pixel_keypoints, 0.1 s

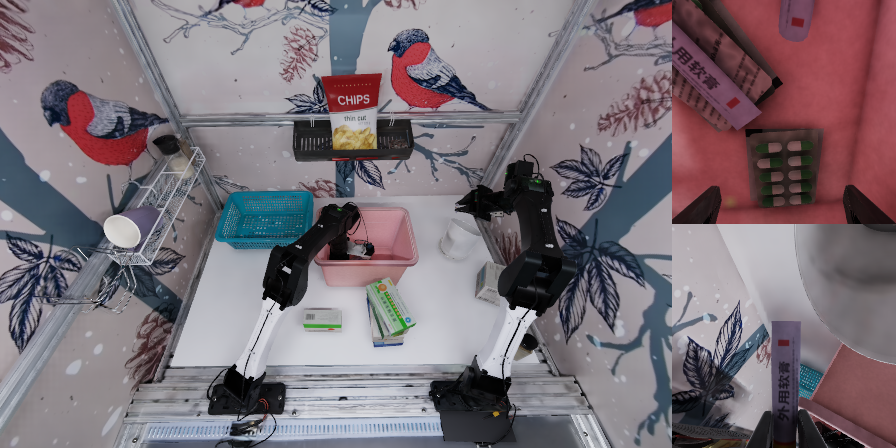R 406 -57 893, -50 6 86, -17 97 -17, 14. L 19 143 974, 8 69 72, -2 72 -69, 76. Camera 886, 0 -65 -76

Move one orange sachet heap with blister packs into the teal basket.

R665466507630468509628478509 L502528503504576502504549497
